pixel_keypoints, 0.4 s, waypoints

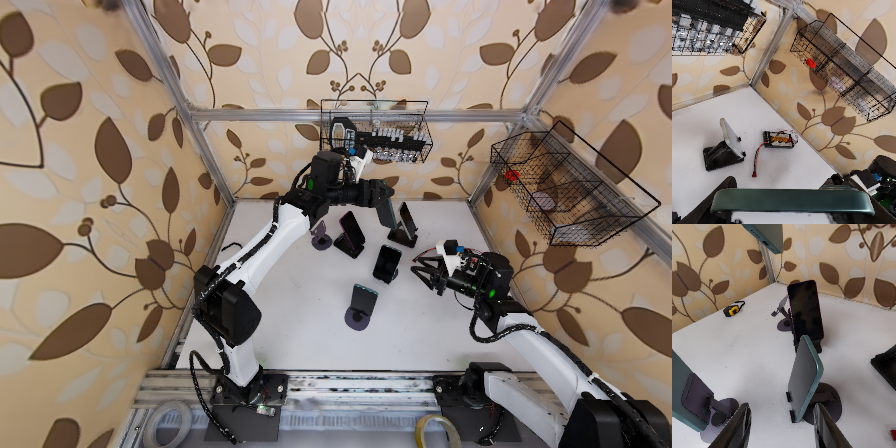R 243 119 687, -77 -30 56, 63 -44 64, 41. L 121 -89 633, 90 -10 43, 45 20 -87, 71. Camera 798, 0 -64 -77

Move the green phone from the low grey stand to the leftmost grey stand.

R628593529580592504585571526 L506454499553453510536449490
